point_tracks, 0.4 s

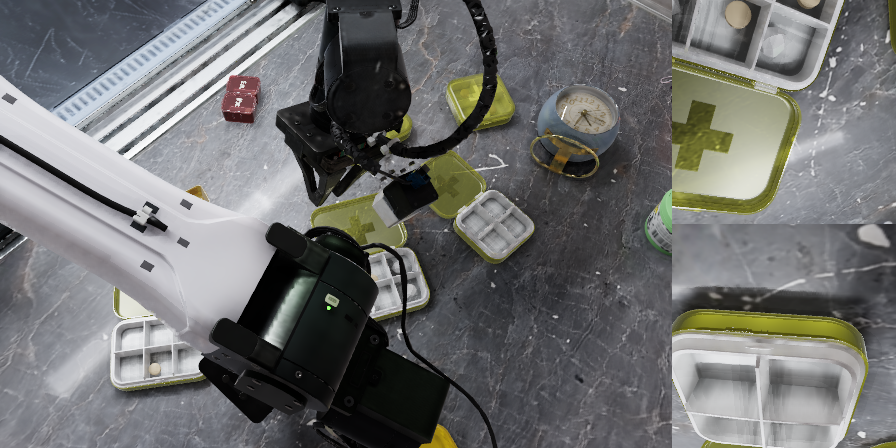R -62 111 522, -17 20 97, -67 69 -26, 11. L -9 -36 572, -16 69 71, -78 36 -52, 24. Camera 569, 0 -46 -89
0: (276.6, 345.9, 0.407)
1: (279.8, 331.9, 0.526)
2: (255.8, 357.5, 0.518)
10: (347.8, 85.0, 0.487)
11: (309.9, 195.0, 0.560)
12: (344.0, 180.8, 0.583)

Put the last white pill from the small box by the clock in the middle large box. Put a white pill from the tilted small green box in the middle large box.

0: (276.7, 344.9, 0.407)
1: (277.6, 334.1, 0.526)
2: (258.5, 354.5, 0.519)
10: (344.6, 84.6, 0.486)
11: (306.3, 194.8, 0.559)
12: (341.5, 180.4, 0.583)
